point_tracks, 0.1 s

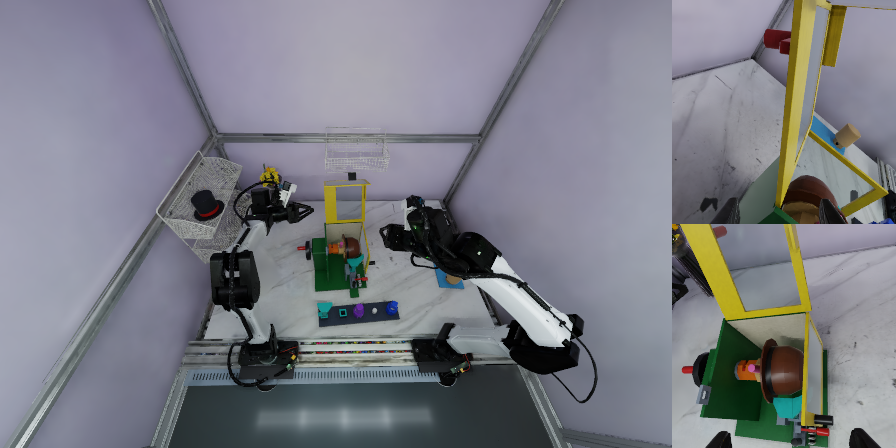R 167 25 657, -35 -20 92, 93 8 37, 55. L -105 -57 843, 92 -16 34, 38 25 -89, 39. Camera 892, 1 -62 -78
0: (418.8, 243.1, 0.547)
1: (380.6, 231.3, 0.643)
2: (401.2, 232.9, 0.671)
10: (277.5, 213.7, 0.802)
11: (311.1, 210.7, 0.816)
12: (307.0, 207.9, 0.869)

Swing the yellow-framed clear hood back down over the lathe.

0: (418.8, 243.1, 0.547)
1: (380.5, 231.3, 0.643)
2: (401.3, 233.0, 0.671)
10: (280.7, 209.4, 0.806)
11: (314.0, 207.2, 0.814)
12: (310.5, 203.7, 0.868)
